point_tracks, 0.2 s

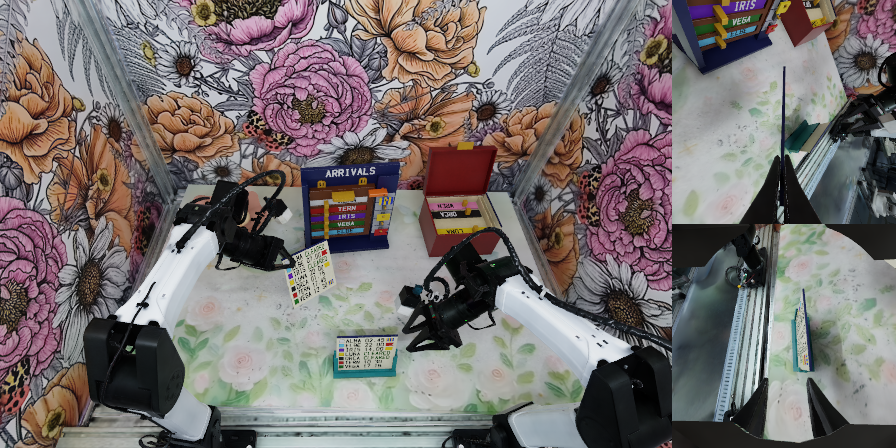R 154 234 759, -71 59 38, -3 -57 82, 41. L -101 83 794, 67 36 65, 68 3 -73, 3. Camera 887, 2 -65 -76
0: (460.3, 308.7, 0.713)
1: (414.3, 350.9, 0.734)
2: (408.3, 326.4, 0.784)
10: (241.8, 244.6, 0.716)
11: (291.8, 263.5, 0.785)
12: (285.5, 262.3, 0.802)

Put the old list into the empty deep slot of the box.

0: (458.4, 307.4, 0.718)
1: (412.6, 349.1, 0.739)
2: (406.8, 324.9, 0.789)
10: (241.8, 244.7, 0.716)
11: (291.5, 263.5, 0.786)
12: (286.0, 262.5, 0.801)
